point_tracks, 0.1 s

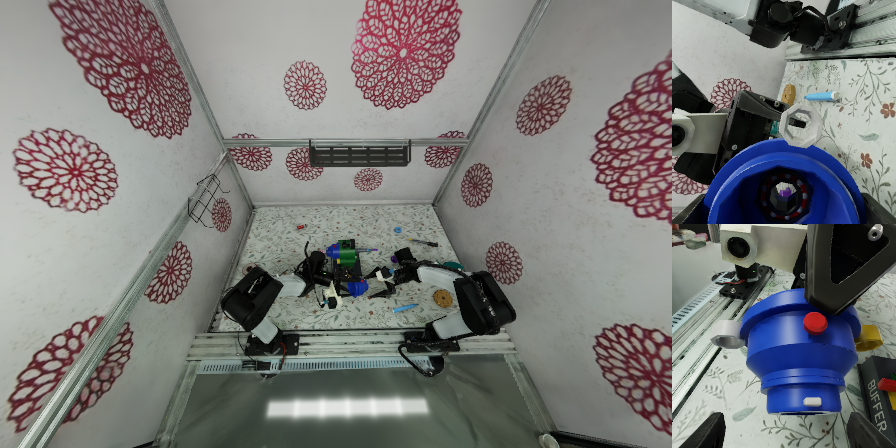R 139 253 793, -93 35 9, -24 -78 58, 71. L 70 248 777, 96 28 2, -24 80 55, 84. Camera 878, 0 -65 -76
0: (398.8, 276.9, 0.783)
1: (374.2, 297.7, 0.767)
2: (366.6, 276.0, 0.820)
10: (324.4, 278.3, 0.774)
11: (349.8, 294.3, 0.806)
12: (357.5, 278.0, 0.749)

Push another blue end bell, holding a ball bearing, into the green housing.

0: (394.7, 275.8, 0.781)
1: (369.5, 296.0, 0.769)
2: (362.6, 273.9, 0.817)
10: (324.5, 278.4, 0.774)
11: (351.4, 291.3, 0.794)
12: (356.0, 281.5, 0.760)
